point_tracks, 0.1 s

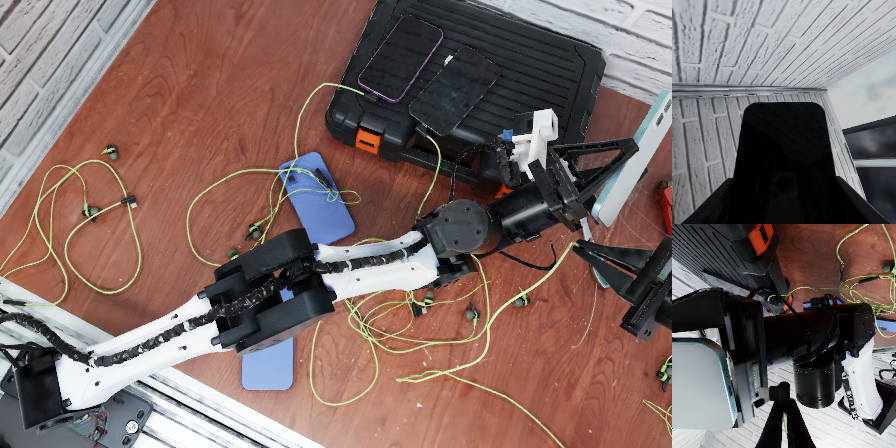R 269 29 555, -60 -45 66, -51 85 12, 6. L 318 -68 569, 77 -45 -45, -58 -24 -78, 72. Camera 758, 1 -30 -95
0: (709.3, 315.6, 0.476)
1: (595.4, 241.2, 0.553)
2: (581.6, 261.8, 0.557)
10: (524.7, 212.6, 0.622)
11: (620.7, 147.3, 0.533)
12: (633.4, 175.0, 0.604)

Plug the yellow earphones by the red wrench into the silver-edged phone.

0: (713.9, 304.6, 0.475)
1: (598.4, 233.4, 0.553)
2: (587.5, 249.2, 0.556)
10: (523.6, 213.2, 0.624)
11: (622.4, 155.3, 0.552)
12: (629.2, 170.4, 0.591)
